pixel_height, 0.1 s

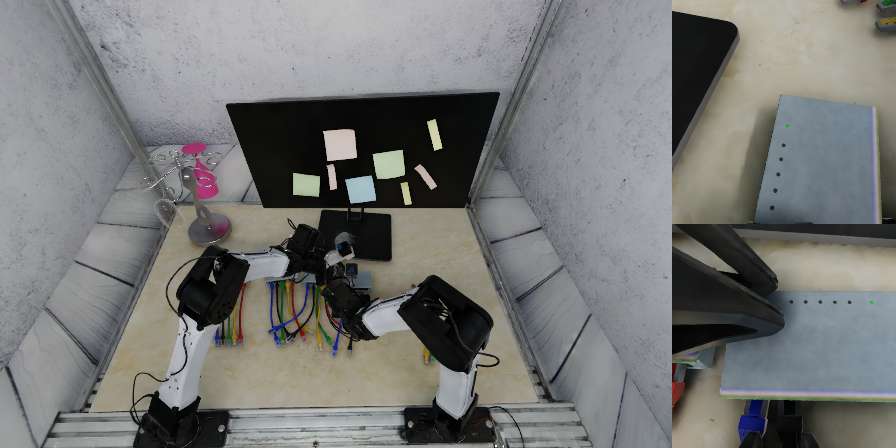R 34 852 479, -3 67 74, 100 3 1, 16. L 19 839 553, 79 60 14, 17 1 -99, 14. Camera 877, 0 74 67, 100 1 0

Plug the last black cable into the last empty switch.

R352297033498500498503 L344270054497500502500
